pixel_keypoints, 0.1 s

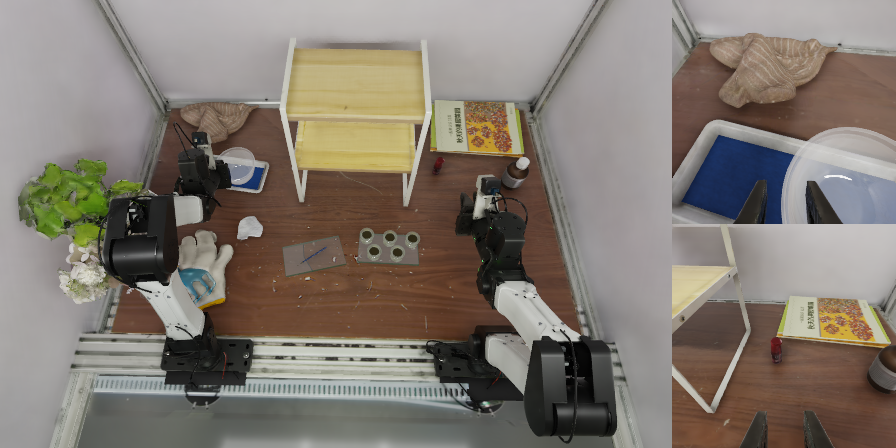R 308 -61 922, -6 -73 68, 100 -7 1, 24. L -323 -160 1078, -5 -52 85, 100 -7 2, 27. Camera 949, -2 -46 -89

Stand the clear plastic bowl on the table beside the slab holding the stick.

R649518500625461500641459500 L372436504391407504371409504
